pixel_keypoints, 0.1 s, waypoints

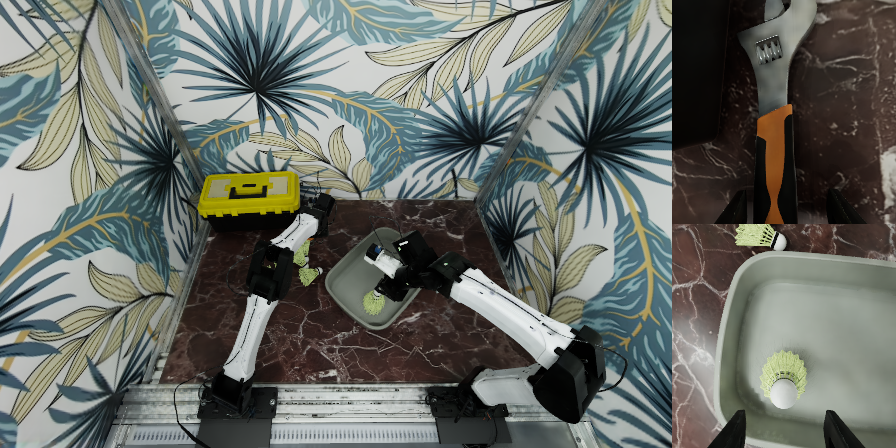R 131 164 786, -43 30 85, 59 -62 52, 49. L -93 30 1089, -18 18 97, 98 -3 19, 46. Camera 897, 2 -62 -79

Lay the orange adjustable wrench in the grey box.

R576576482540600481554569487 L479504508483511506469512507
